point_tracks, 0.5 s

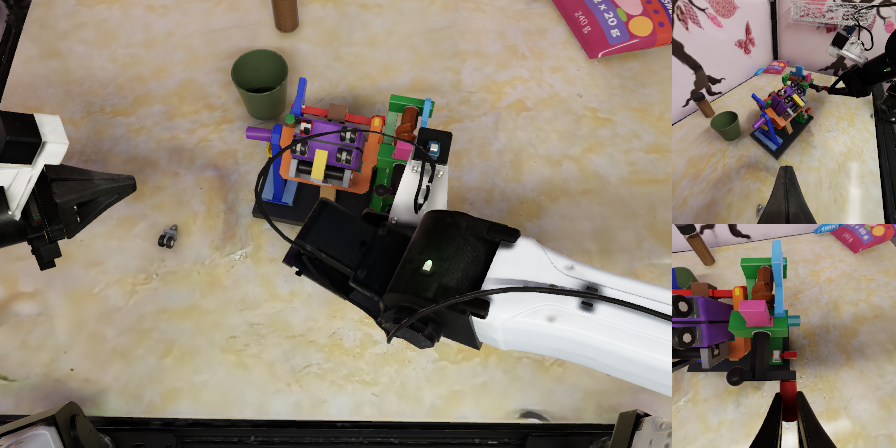R 83 -2 602, 15 -34 93, 98 19 -9, 14. L -212 -37 542, 85 -28 44, 46 81 -36, 0. Camera 712, -1 -41 -91
0: (409.4, 267.4, 0.491)
1: (397.3, 219.2, 0.604)
2: (428.2, 225.0, 0.600)
10: (-19.8, 220.4, 0.489)
11: (122.6, 194.5, 0.539)
12: (116.2, 178.5, 0.546)

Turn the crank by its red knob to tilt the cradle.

0: (408.0, 267.7, 0.492)
1: (388.8, 217.6, 0.606)
2: (433.7, 226.3, 0.601)
10: (-20.0, 220.4, 0.489)
11: (122.5, 194.6, 0.539)
12: (116.0, 178.5, 0.546)
